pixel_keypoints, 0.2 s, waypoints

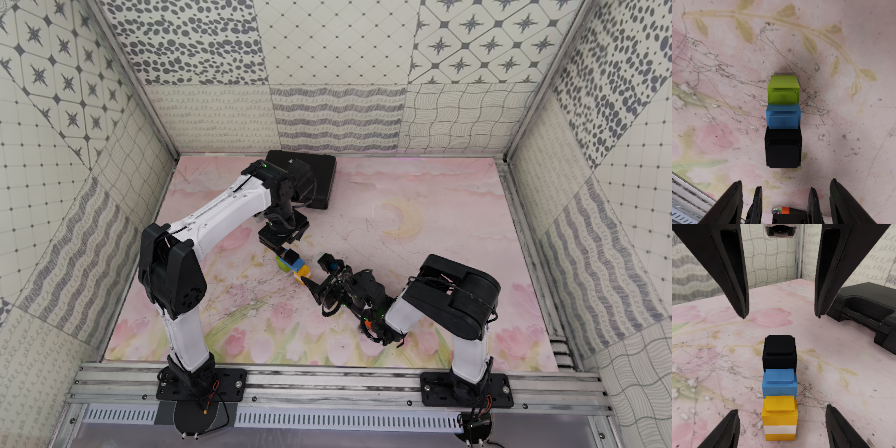R -57 120 900, -76 -39 52, 63 -65 43, 60. L -118 53 885, 2 57 82, 62 -65 44, 59. Camera 898, -2 -57 -82

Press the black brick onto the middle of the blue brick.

R514608494466590493490554497 L446489500464515502441550498
